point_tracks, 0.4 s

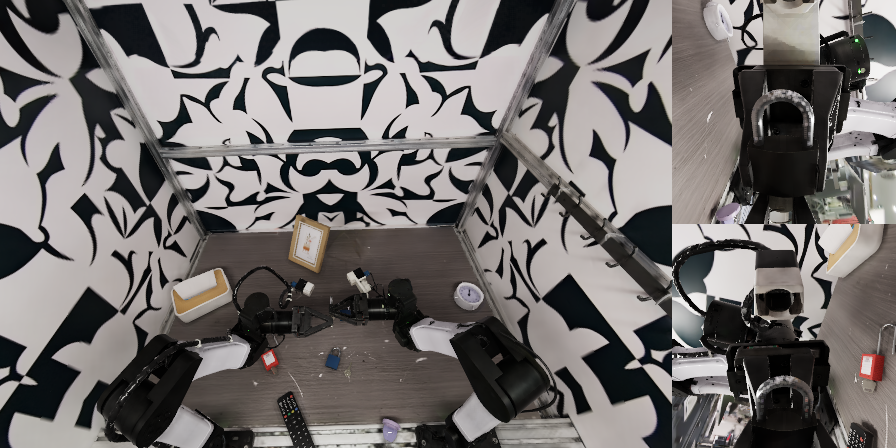R -5 235 712, -100 5 3, 5 51 86, 31. L -22 260 700, 100 0 3, 3 -50 -87, 16. Camera 877, -2 -70 -72
0: (378.7, 309.2, 0.709)
1: (333.5, 308.7, 0.691)
2: (334.6, 313.0, 0.734)
10: (282.4, 322.3, 0.696)
11: (327.8, 320.8, 0.684)
12: (327.9, 323.1, 0.715)

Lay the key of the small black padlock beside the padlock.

0: (378.7, 307.3, 0.706)
1: (333.8, 304.5, 0.704)
2: (334.1, 306.1, 0.722)
10: (280.1, 324.1, 0.690)
11: (325.7, 326.5, 0.675)
12: (325.9, 328.2, 0.701)
